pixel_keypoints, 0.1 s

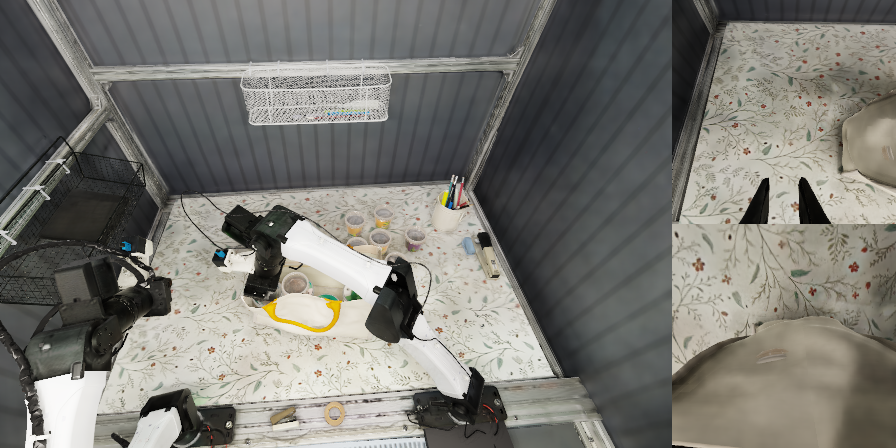R -175 139 741, -28 55 79, 11 -80 59, 81. L -361 125 636, -5 -15 99, 100 -6 4, 21. Camera 825, -1 -65 -76

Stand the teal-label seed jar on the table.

R431558513423618516432565509 L291626500339588500315590500
